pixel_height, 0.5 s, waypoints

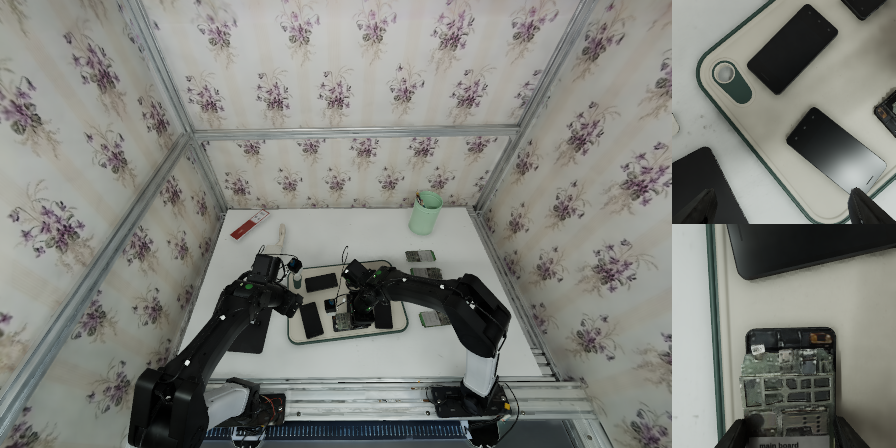R 41 859 359, -34 94 -6, -13 1 99, 50. L -152 771 391, 26 87 41, 84 0 -55, 78. Camera 899, -1 75 67, 100 1 0

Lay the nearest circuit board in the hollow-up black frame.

R347319034500502500494 L289297128500500500499
